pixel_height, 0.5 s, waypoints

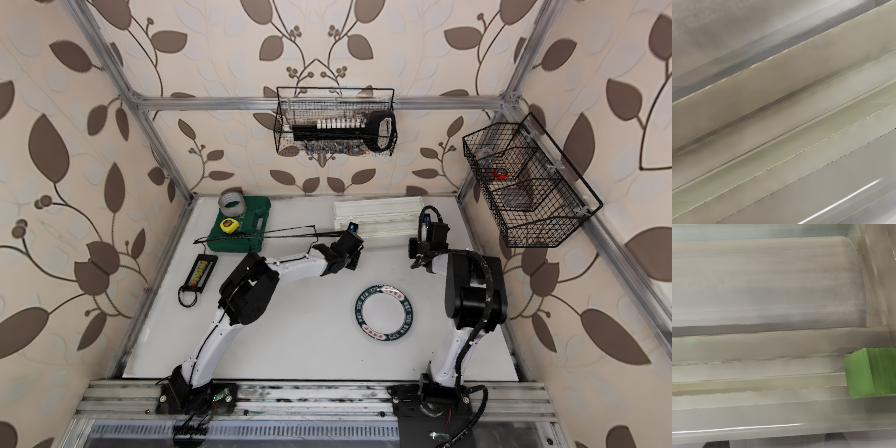R 279 845 585, -1 68 74, 100 1 1, 41. L 32 867 558, 21 75 62, 93 4 -37, 28. Camera 881, -1 78 62, 100 1 0

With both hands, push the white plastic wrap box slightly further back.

R419242033498502501501 L351244032508499493499
